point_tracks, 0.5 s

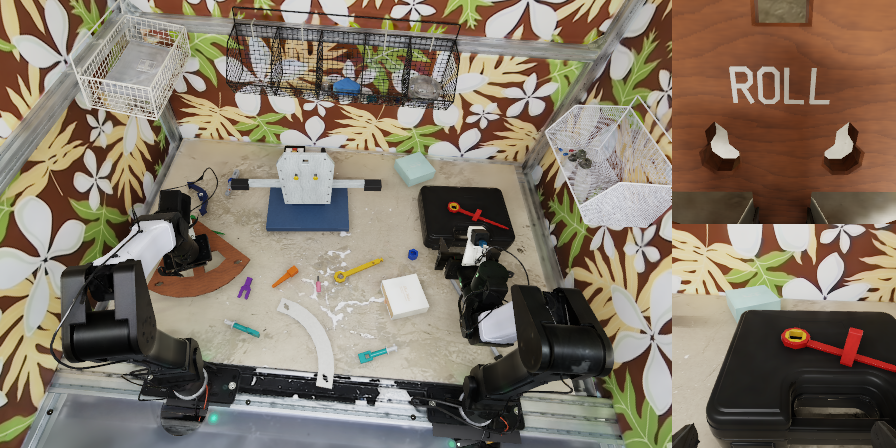R 309 47 922, 2 -69 72, 100 2 -1, 95. L -347 95 930, -7 37 93, 95 -25 17, 26. Camera 876, 3 -57 -82
0: (473.3, 282.4, 0.836)
1: (437.9, 242.9, 0.923)
2: (484.5, 243.6, 0.922)
10: (181.6, 247.5, 0.819)
11: (206.0, 259.9, 0.934)
12: (187.3, 264.8, 0.926)

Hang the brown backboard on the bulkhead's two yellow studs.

0: (473.3, 282.4, 0.836)
1: (437.9, 242.8, 0.923)
2: (484.5, 243.6, 0.922)
10: (208.7, 245.4, 0.809)
11: (223.5, 242.1, 0.929)
12: (215.5, 244.2, 0.927)
